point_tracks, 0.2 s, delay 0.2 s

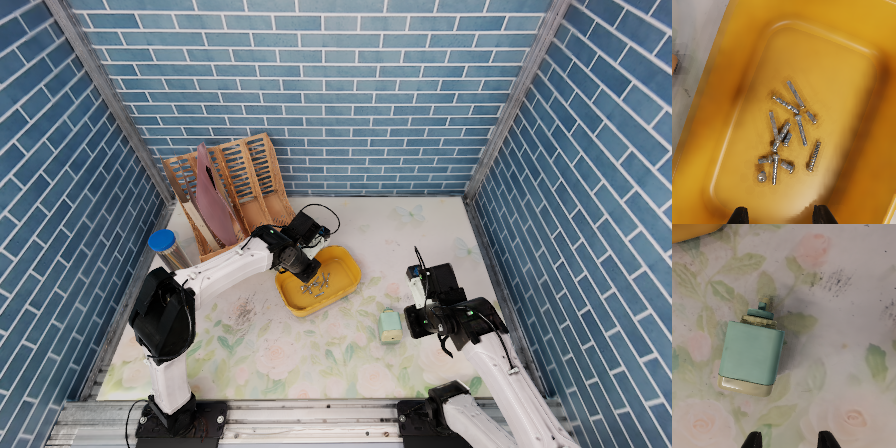R 193 223 764, -12 27 96, 96 -21 18, 30. L -76 129 899, 23 35 91, 77 51 -39, 30. Camera 901, 1 -63 -77
0: (437.8, 317.6, 0.649)
1: (407.1, 319.8, 0.759)
2: (426.2, 314.3, 0.768)
10: (294.1, 258.9, 0.790)
11: (315.6, 274.7, 0.889)
12: (302.6, 264.7, 0.909)

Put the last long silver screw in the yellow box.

0: (437.8, 317.6, 0.649)
1: (407.2, 319.8, 0.759)
2: (426.1, 314.3, 0.768)
10: (279.5, 267.9, 0.740)
11: (305.1, 283.1, 0.838)
12: (291.6, 272.3, 0.859)
